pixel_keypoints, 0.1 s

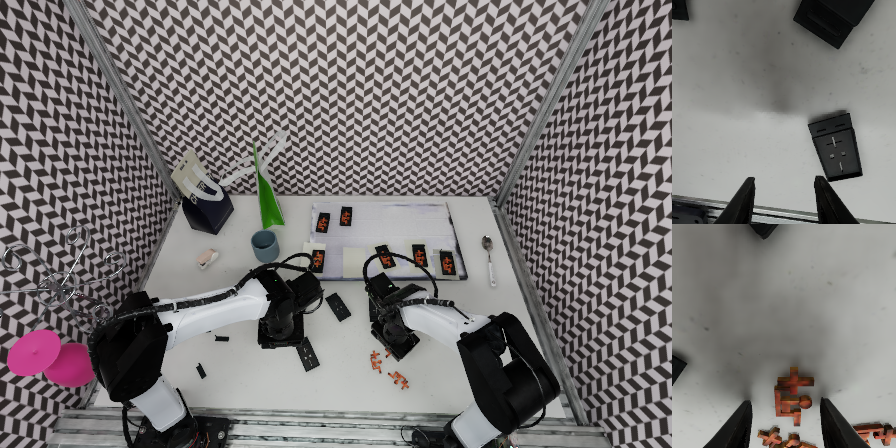R 140 310 862, 1 63 77, 65 58 -49, 46. L -127 292 826, -4 67 75, 99 -5 9, 44. Camera 881, -2 -64 -77

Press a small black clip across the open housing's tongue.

R561657503547672500564697503 L432640497451674493429668509
